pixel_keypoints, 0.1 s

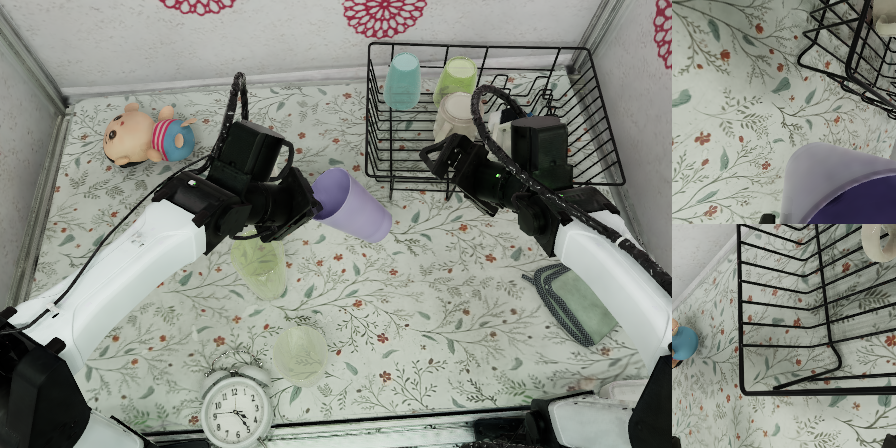R 174 -87 776, -49 -28 83, 72 41 56, 93. L -35 -24 760, 54 2 84, 71 -55 -45, 6. Camera 835, -2 -47 -88

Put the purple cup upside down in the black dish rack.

R669460464585392437619449465 L416473486484461468478474468
